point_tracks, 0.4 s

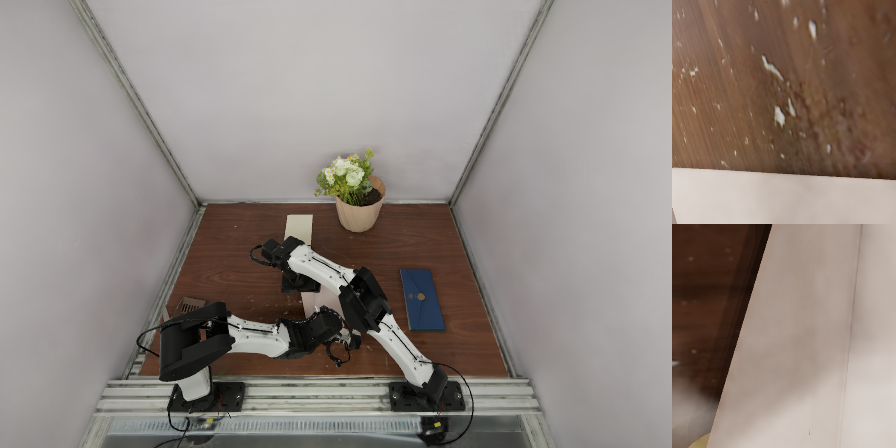R -102 223 921, 15 58 80, 99 -6 -15, 80. L 0 299 879, 41 -6 91, -29 94 19, 0. Camera 903, -1 -63 -77
0: (296.3, 274.5, 0.825)
1: (291.8, 289.9, 0.928)
2: (320.2, 289.2, 0.914)
10: (318.7, 331.8, 0.770)
11: (335.1, 318.9, 0.881)
12: (336.9, 313.5, 0.877)

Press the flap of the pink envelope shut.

0: (304.2, 275.7, 0.841)
1: (297.7, 291.1, 0.943)
2: (326.1, 290.8, 0.931)
10: (314.9, 338.0, 0.790)
11: (331.1, 325.2, 0.901)
12: (332.9, 320.0, 0.898)
